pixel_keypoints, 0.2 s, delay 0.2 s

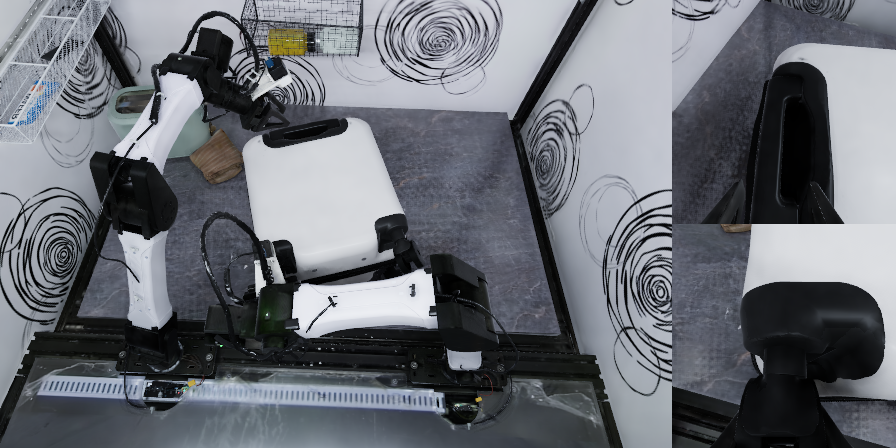R -115 119 768, -13 -25 96, 97 -22 7, 42. L -121 -239 880, 75 15 64, 29 80 -53, 43. Camera 894, 2 -51 -86

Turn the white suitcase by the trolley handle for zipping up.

R432632503418587498448580500 L403308519454351520447321522
